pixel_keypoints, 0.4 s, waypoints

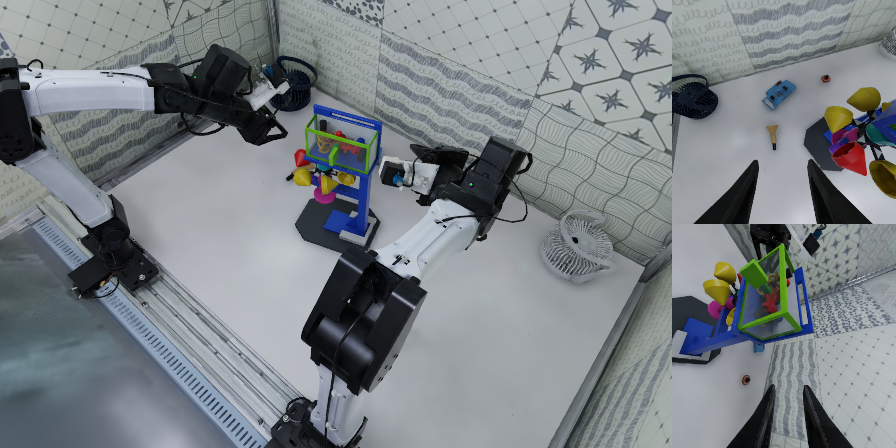R 139 -120 812, -44 -52 73, 24 -85 -47, 26. L -127 -208 971, 61 8 79, 53 70 -48, 49. Camera 856, 0 -62 -79

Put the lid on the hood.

R620447500573415499581384502 L428317697471364643472340645
